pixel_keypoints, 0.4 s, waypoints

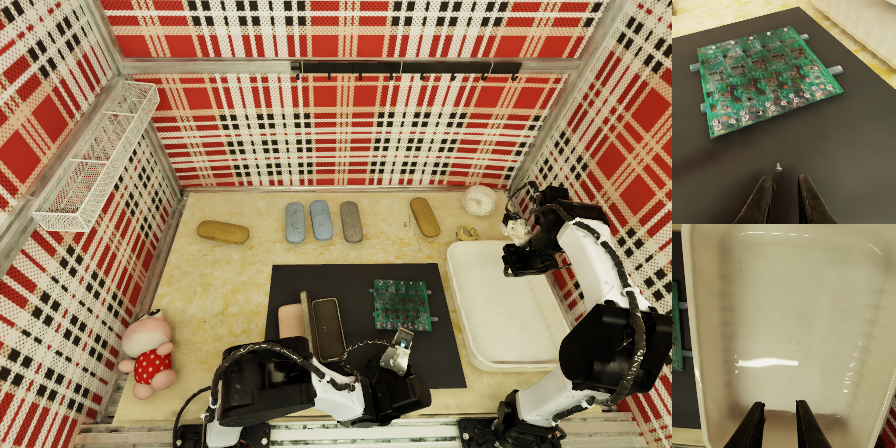R 420 113 848, -3 51 86, 99 -8 9, 20. L 146 312 854, 35 -26 90, 90 35 -25, 19. Camera 895, 1 -64 -77

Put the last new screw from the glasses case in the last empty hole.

R702537500666572500684570500 L548741501568695499550682500
